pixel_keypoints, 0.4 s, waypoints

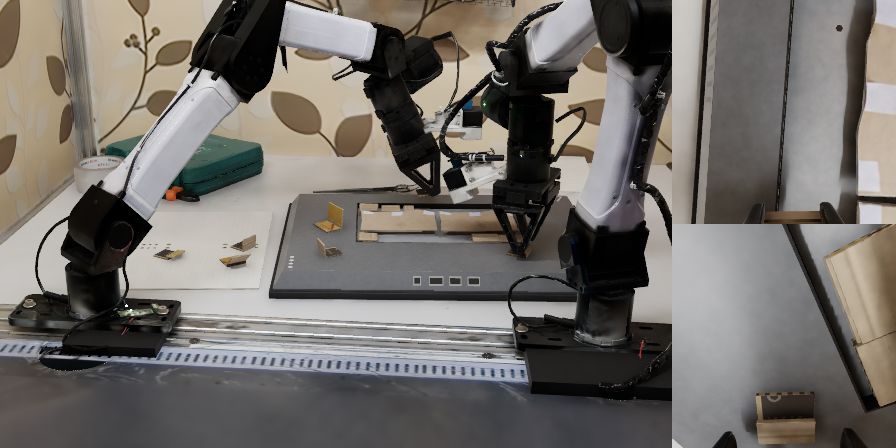R 257 18 1249, 3 93 38, 47 -34 82, 47. L 148 -61 1424, 42 83 37, 5 38 -92, 26. Camera 534, 0 -93 -37

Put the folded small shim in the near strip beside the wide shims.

R691407503677545500692518504 L571338496604445495602432492
